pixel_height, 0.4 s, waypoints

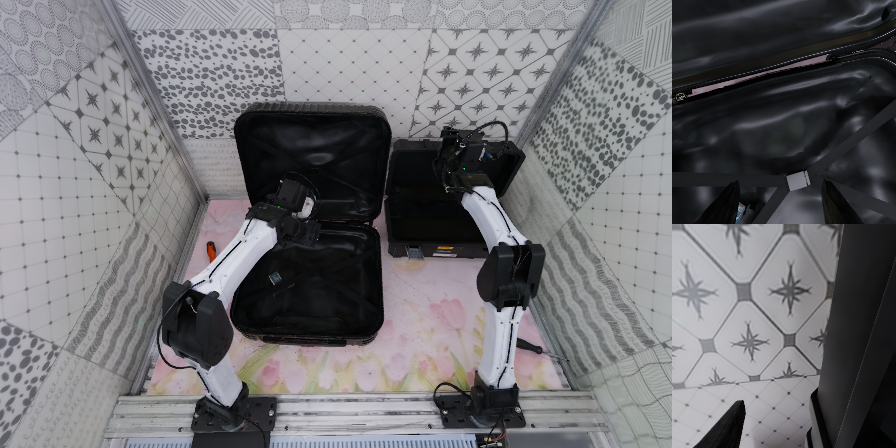R 329 560 776, 2 16 99, 1 99 -16, 64. L -83 692 518, 21 85 48, 94 -5 -33, 54. Camera 895, 0 78 62, 100 0 0

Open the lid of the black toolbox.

R444146326493501501499 L255232204497460503501
